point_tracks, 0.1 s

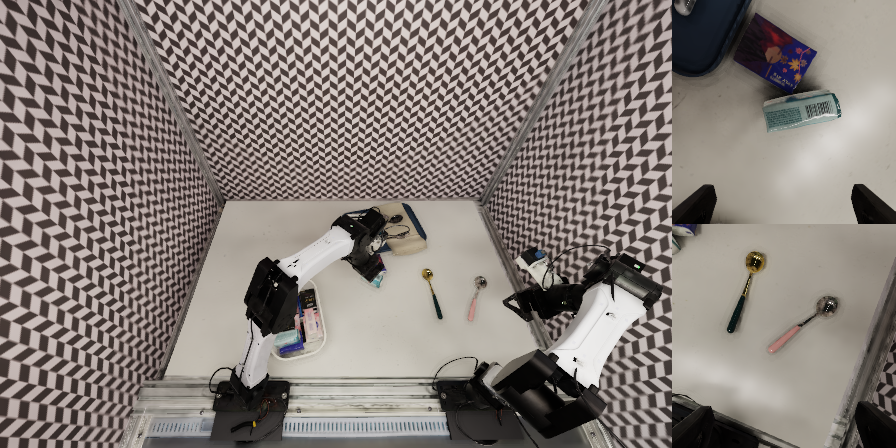R 468 181 690, -19 22 96, 92 -29 25, 89. L 83 138 873, 19 49 85, 70 54 -47, 85. Camera 885, -1 -63 -77
0: (571.1, 298.0, 0.575)
1: (506.0, 303.9, 0.677)
2: (538.7, 288.5, 0.704)
10: (357.8, 252.1, 0.771)
11: (375.0, 277.8, 0.849)
12: (350.3, 257.6, 0.897)

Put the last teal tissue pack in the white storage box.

0: (571.1, 298.0, 0.575)
1: (506.0, 303.9, 0.677)
2: (538.6, 288.4, 0.704)
10: (373.2, 251.8, 0.790)
11: (388.9, 273.5, 0.876)
12: (360.0, 257.9, 0.914)
